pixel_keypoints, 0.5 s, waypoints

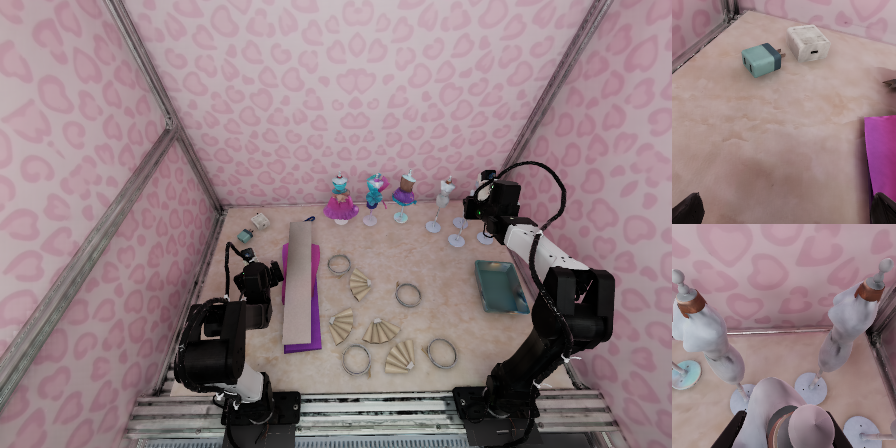R 445 -72 913, 6 -34 94, 100 3 -5, 38. L -257 149 933, -27 -34 90, 93 -34 15, 93. Camera 878, -2 -64 -77

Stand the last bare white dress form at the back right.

R649488522626469518641469518 L424596500440558500407576500
